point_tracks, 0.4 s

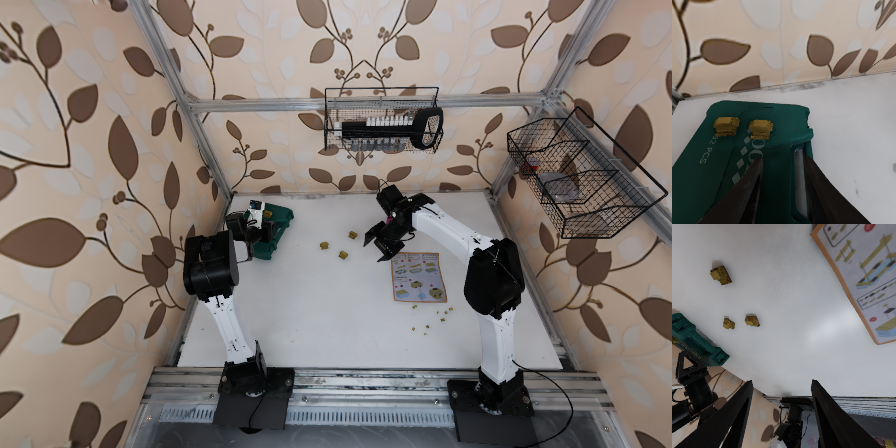R 118 87 889, -39 55 74, 63 74 -23, 60. L -253 -4 1047, 28 -39 88, 96 18 -23, 45. Camera 881, -4 -63 -78
0: (394.0, 231.1, 0.801)
1: (365.2, 241.9, 0.898)
2: (382.1, 261.4, 0.880)
10: (250.0, 236.7, 0.942)
11: (275.7, 224.4, 1.040)
12: (260.0, 221.4, 1.055)

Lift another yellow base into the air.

10: (265.6, 241.3, 0.913)
11: (292.5, 229.4, 1.007)
12: (276.6, 224.7, 1.024)
